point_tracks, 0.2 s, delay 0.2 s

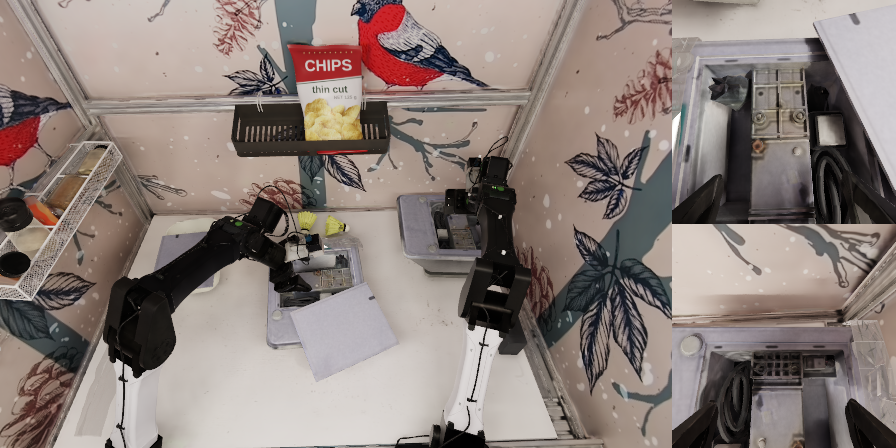R 368 -61 1027, 5 -3 100, 100 0 -5, 89. L -76 123 904, 64 46 61, 7 76 -65, 83. Camera 900, -1 -67 -74
0: (479.9, 201.2, 0.907)
1: (445.7, 202.6, 1.029)
2: (484.7, 202.7, 1.024)
10: (269.2, 253.2, 0.830)
11: (305.8, 291.1, 0.870)
12: (305.1, 256.2, 0.937)

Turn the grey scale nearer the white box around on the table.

0: (478.7, 205.1, 0.859)
1: (439.7, 204.0, 0.977)
2: (479.5, 204.8, 0.981)
10: (293.5, 253.8, 0.845)
11: (327.8, 291.1, 0.886)
12: (324.5, 257.5, 0.954)
